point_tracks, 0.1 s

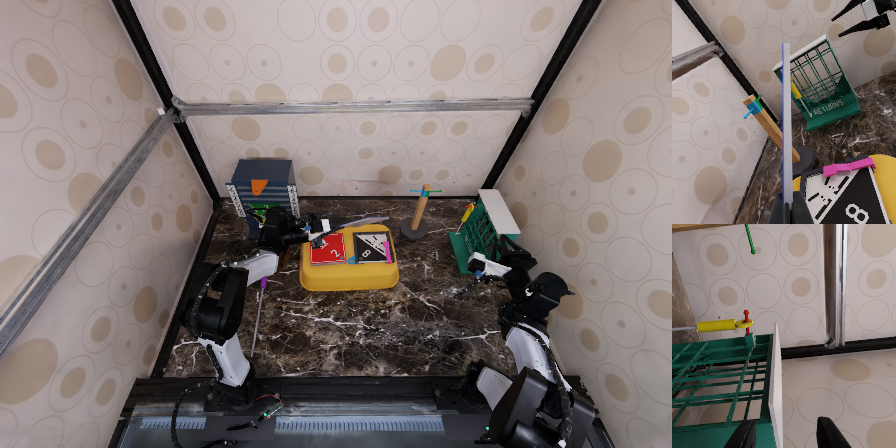R 456 55 769, -2 -79 62, 9 -61 -78, 33. L 8 8 820, 97 -17 14, 19 97 -12, 5. Camera 879, -1 -64 -77
0: (519.4, 284.0, 0.695)
1: (495.6, 249.3, 0.790)
2: (506.4, 238.5, 0.748)
10: (298.4, 234.1, 0.802)
11: (339.7, 231.0, 0.818)
12: (338.0, 222.7, 0.821)

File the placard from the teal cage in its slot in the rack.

0: (503.0, 285.0, 0.706)
1: (468.8, 255.1, 0.805)
2: (488.2, 240.0, 0.763)
10: (291.5, 238.7, 0.790)
11: (333.1, 234.5, 0.811)
12: (332.3, 228.1, 0.804)
